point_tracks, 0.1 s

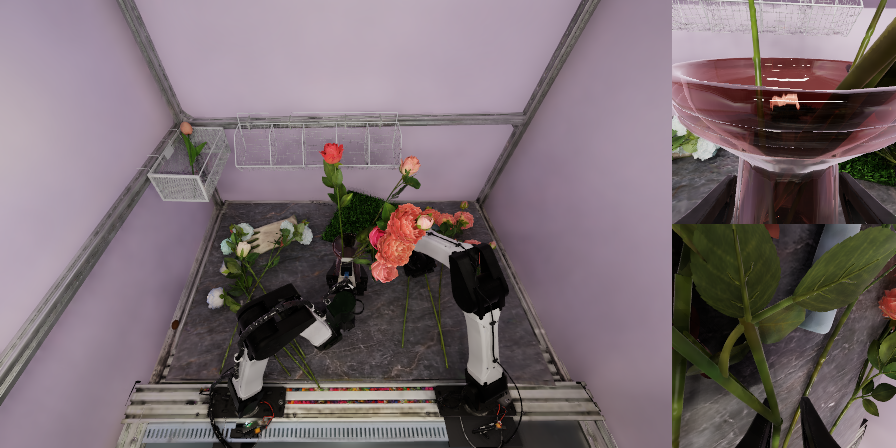R 316 168 962, 55 49 67, 83 -41 -38, 22. L 37 126 865, 7 -77 64, 100 4 -7, 74. Camera 878, -1 -65 -76
0: (414.3, 258.2, 0.881)
1: (421.0, 274.3, 0.970)
2: (432.6, 270.2, 0.954)
10: (346.0, 300.5, 0.788)
11: (363.0, 265.0, 0.862)
12: (332.9, 263.6, 0.868)

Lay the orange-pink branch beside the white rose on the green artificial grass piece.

0: (414.2, 259.5, 0.881)
1: (421.9, 276.0, 0.968)
2: (433.6, 271.4, 0.951)
10: (346.0, 300.5, 0.788)
11: (356.4, 264.7, 0.863)
12: (339.5, 263.9, 0.867)
